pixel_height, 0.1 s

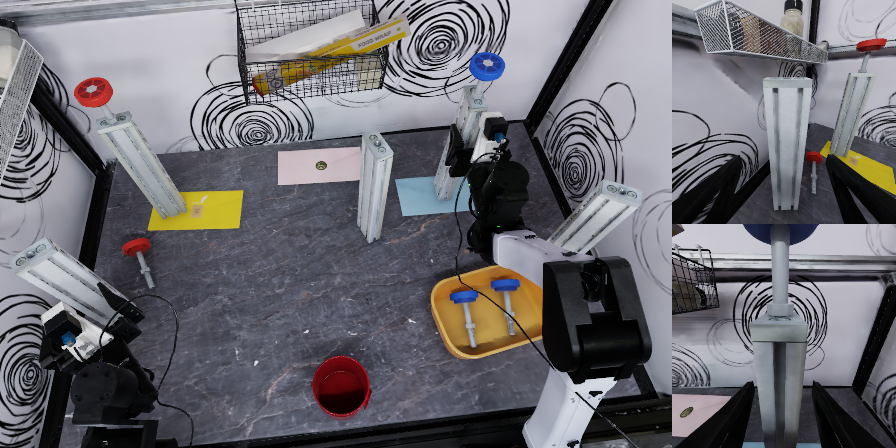R 254 622 571, -10 -9 99, 100 0 10, 59. L -416 628 211, -67 -4 74, 74 -1 68, 89. Camera 865, -1 87 50, 100 1 0

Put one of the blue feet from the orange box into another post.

R471152222490500499501 L077308238500500500501
